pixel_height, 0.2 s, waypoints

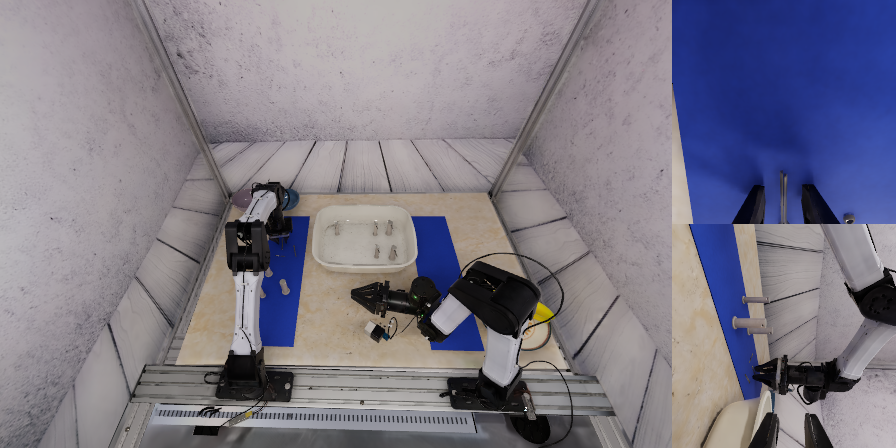R 30 735 371, -98 3 21, -3 -100 2, 14. L -238 847 657, 0 100 -1, 99 0 13, 21. Camera 862, -3 76 65, 100 4 0

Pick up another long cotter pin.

R356295127500500500501 L282242008500500501494
